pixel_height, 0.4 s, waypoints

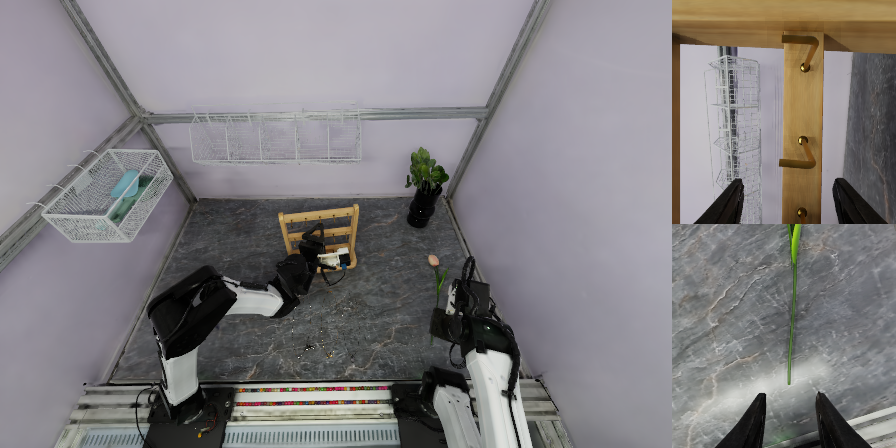R 287 684 212, 12 93 36, 95 1 -33, 40. L -51 611 467, 27 -2 96, 1 100 2, 59. Camera 791, 0 77 64, 100 0 0

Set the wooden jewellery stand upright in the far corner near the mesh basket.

R444325108500500500500 L320234174498500502501
